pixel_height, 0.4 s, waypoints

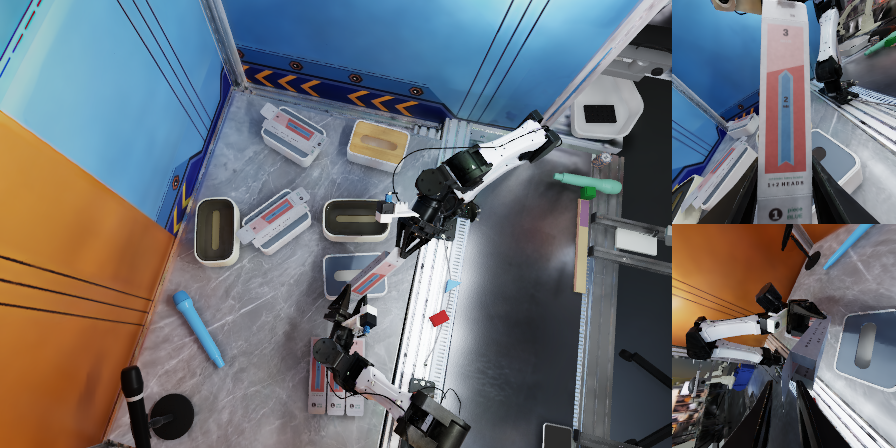R 156 1006 235, -47 39 -80, -31 77 56, 25. L 49 1128 152, 31 9 95, 81 49 -32, 48. Camera 1299, 0 96 29, 100 0 0

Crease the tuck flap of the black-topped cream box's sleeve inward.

R404250302498499502499 L356293172500502500489
